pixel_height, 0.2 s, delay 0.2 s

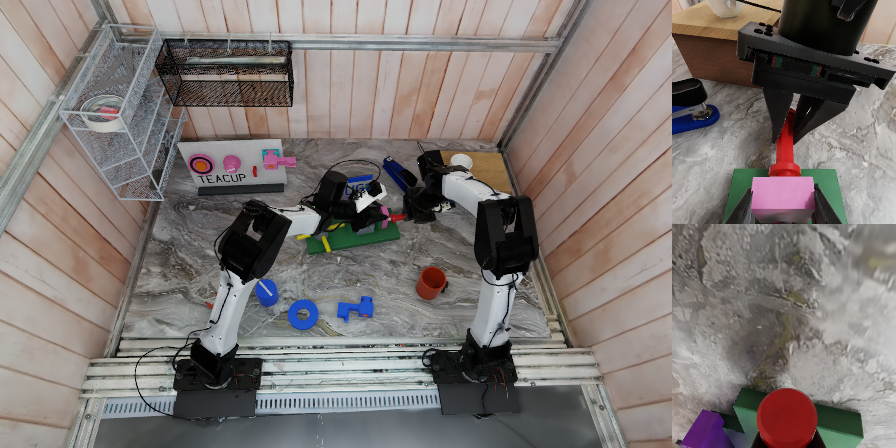R 227 906 609, -28 94 18, 20 24 -95, 17. L 145 868 594, 91 36 19, 20 0 -98, 34. Camera 950, 2 84 54, 100 -2 0

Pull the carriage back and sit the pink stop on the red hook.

R415215044501502494483 L382205118498500501466
